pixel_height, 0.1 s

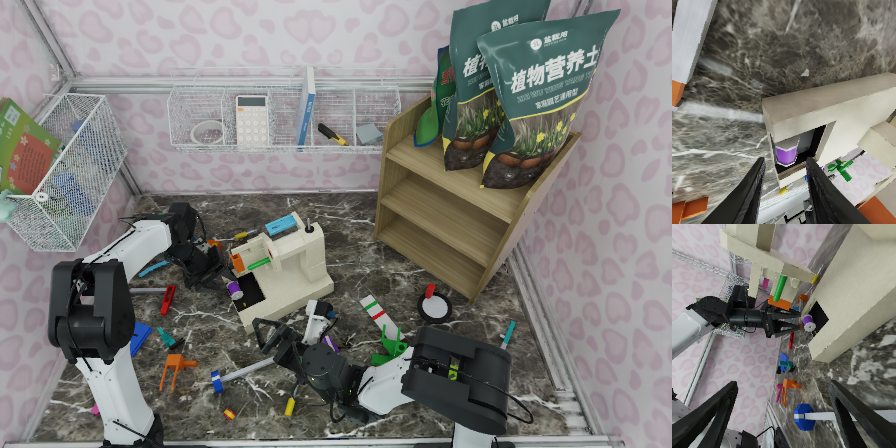R -144 750 343, -72 15 68, 32 94 14, 94. L -280 815 494, 44 90 2, 80 -40 45, 40. Camera 879, -1 77 64, 100 1 0

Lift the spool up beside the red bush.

R270330129500500500500 L228284056501499500501
